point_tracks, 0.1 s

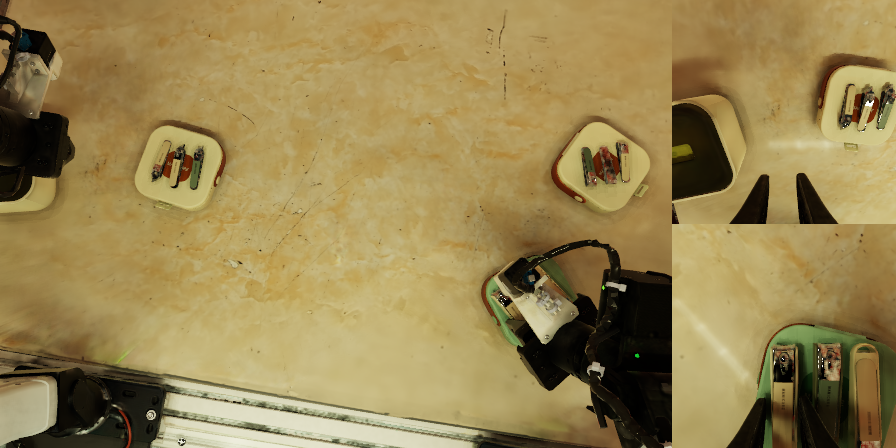R 241 124 710, -26 -14 96, 77 -62 12, 23. L -332 -88 654, 3 0 100, 99 15 -3, 19. Camera 767, 0 -18 -98
0: (588.0, 353.7, 0.595)
1: (510.7, 330.8, 0.707)
2: (535.3, 309.3, 0.713)
10: (-9.9, 133.8, 0.534)
11: (72.3, 152.6, 0.654)
12: (40.5, 147.7, 0.655)

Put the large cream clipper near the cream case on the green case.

0: (611.8, 361.3, 0.557)
1: (528.5, 336.3, 0.671)
2: (554.5, 314.5, 0.676)
10: (-9.9, 133.9, 0.534)
11: (72.6, 152.7, 0.654)
12: (40.2, 147.6, 0.655)
